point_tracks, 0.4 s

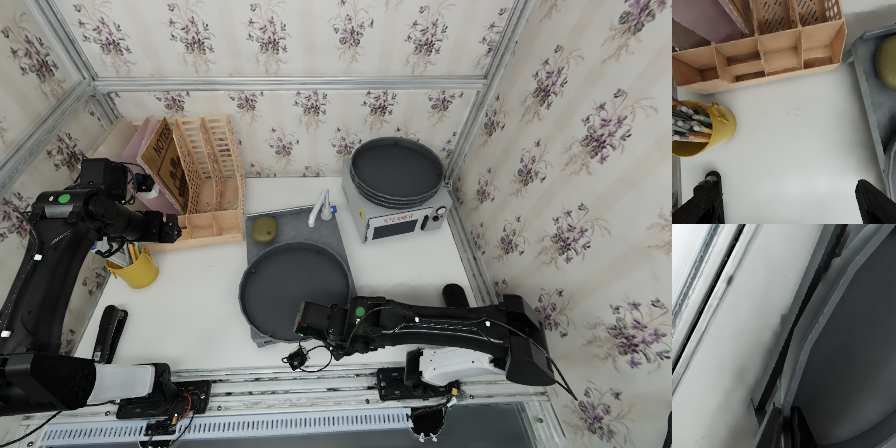R -21 254 734, -25 30 92, -54 -84 12, 5. L -412 21 713, -2 19 98, 100 0 2, 87. Camera 844, 2 -62 -78
0: (340.6, 332.1, 0.623)
1: (330.1, 335.4, 0.732)
2: (324.5, 326.3, 0.735)
10: (123.3, 222.9, 0.595)
11: (180.8, 233.2, 0.714)
12: (134.3, 233.0, 0.712)

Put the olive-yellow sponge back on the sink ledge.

0: (340.1, 331.1, 0.620)
1: (329.1, 333.7, 0.729)
2: (324.6, 326.2, 0.732)
10: (123.8, 222.1, 0.597)
11: (181.3, 232.5, 0.715)
12: (134.4, 232.4, 0.714)
